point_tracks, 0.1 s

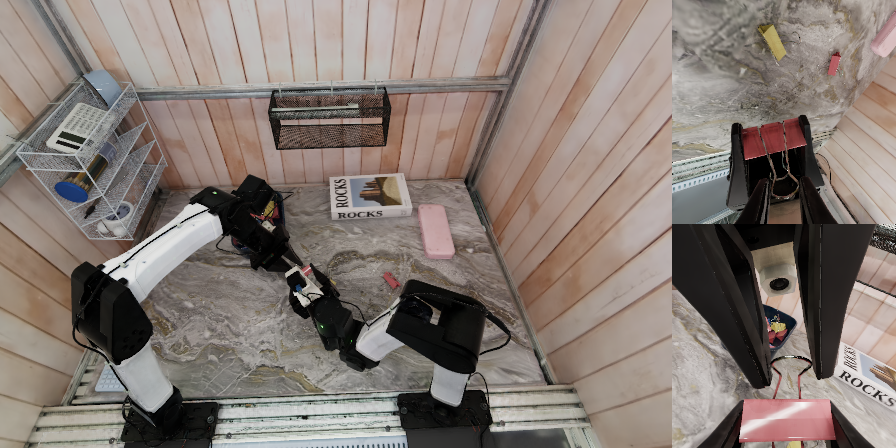R -80 125 814, -44 -63 64, 82 -57 0, 51. L -99 96 773, 62 57 54, 73 -67 -13, 19. Camera 857, -2 -64 -77
0: (323.6, 313.9, 0.737)
1: (291.9, 282.8, 0.814)
2: (315.4, 266.6, 0.814)
10: (255.4, 236.9, 0.709)
11: (299.9, 259.5, 0.771)
12: (287.9, 270.5, 0.776)

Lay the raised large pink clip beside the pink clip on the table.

0: (323.3, 313.5, 0.736)
1: (292.6, 281.1, 0.811)
2: (313.7, 266.9, 0.812)
10: (255.3, 236.8, 0.709)
11: (297.8, 261.2, 0.771)
12: (289.8, 268.6, 0.775)
